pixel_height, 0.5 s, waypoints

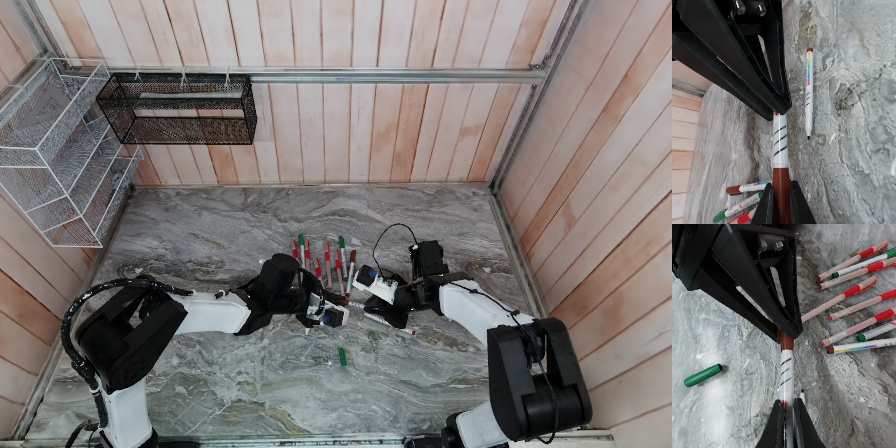R 79 795 416, -68 71 20, 30 2 95, 9. L 10 803 434, 84 48 25, -19 69 -70, 12. Camera 878, 0 77 64, 100 0 0

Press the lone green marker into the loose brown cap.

R370307080500501498496 L347303070499501500496
